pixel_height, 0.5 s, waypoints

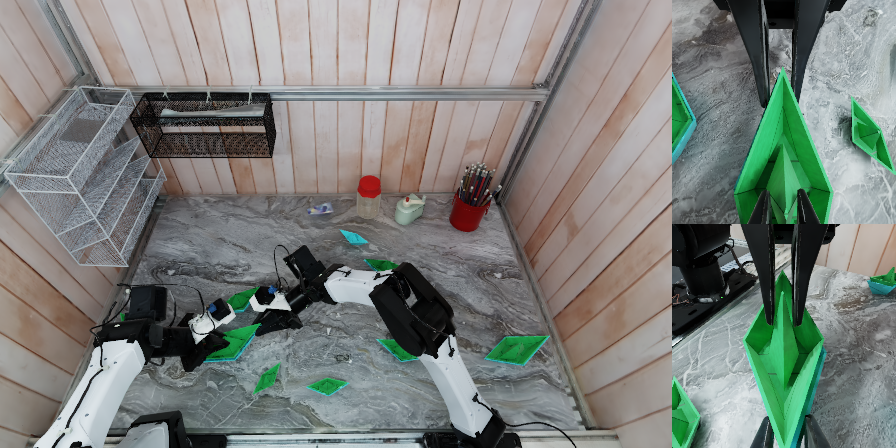R -186 825 384, -81 35 -47, -49 1 87, 20. L -257 798 340, 58 75 32, 51 -3 -86, 12. Camera 901, 0 76 65, 100 1 0

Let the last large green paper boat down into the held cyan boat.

R259327078501500501497 L220341106502500501511
